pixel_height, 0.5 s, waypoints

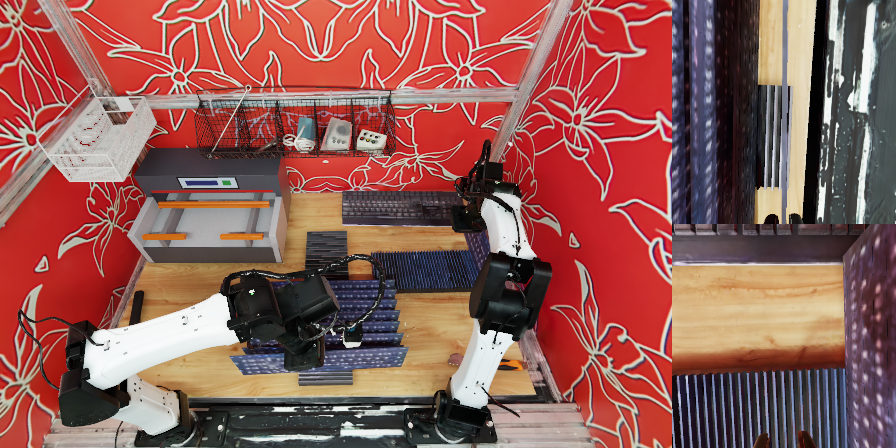R 342 715 585, 1 92 39, 100 0 -2, 15. L -45 674 225, 34 94 0, 4 -2 -100, 2. Camera 873, -1 76 64, 100 2 0

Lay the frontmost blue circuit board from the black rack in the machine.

R397224075513503499501 L297338282482457441498
